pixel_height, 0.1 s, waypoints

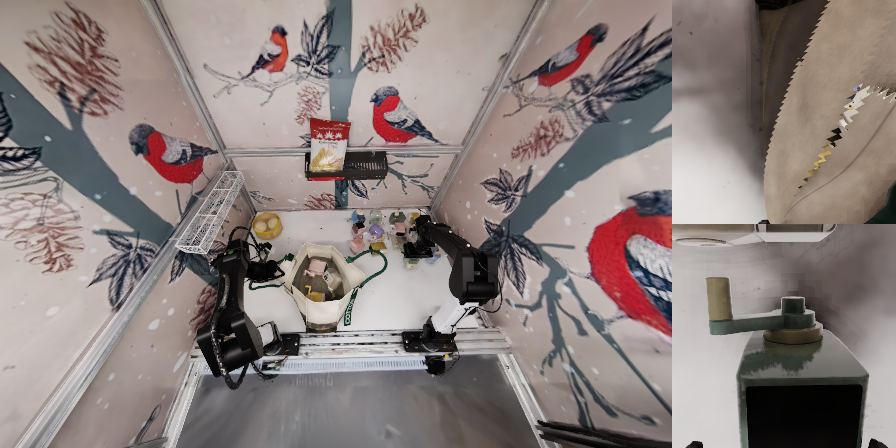R 371 800 470, 0 99 10, 100 0 2, 72. L -228 710 338, 53 81 26, 84 -54 -3, 10. Camera 884, 0 76 65, 100 0 0

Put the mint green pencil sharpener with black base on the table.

R418248174504500501501 L280274173501501500495
